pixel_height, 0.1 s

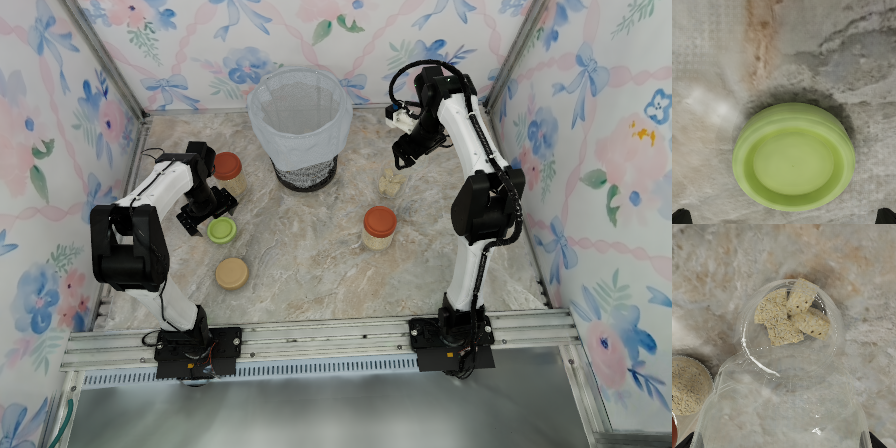R 196 760 592, -16 98 9, 76 6 65, 78. L -312 876 466, -1 100 0, 74 1 67, 92. Camera 938, 1 88 47, 100 -1 0

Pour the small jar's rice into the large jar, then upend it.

R412156178503502494489 L215222062500500500501
